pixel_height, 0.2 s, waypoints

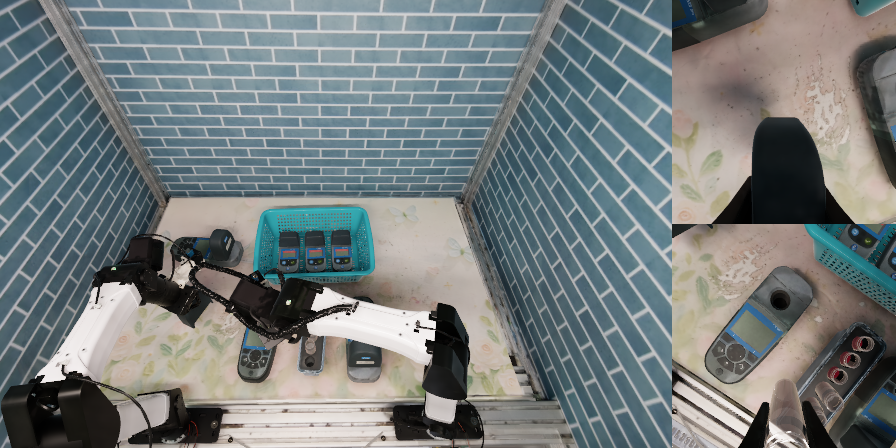R -119 699 298, -22 91 35, 80 -4 60, 23. L -362 759 384, 14 94 31, 91 0 -41, 41. Camera 890, 1 76 64, 100 -1 0

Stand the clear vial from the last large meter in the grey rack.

R302340187501528489489 L190300131500500500489
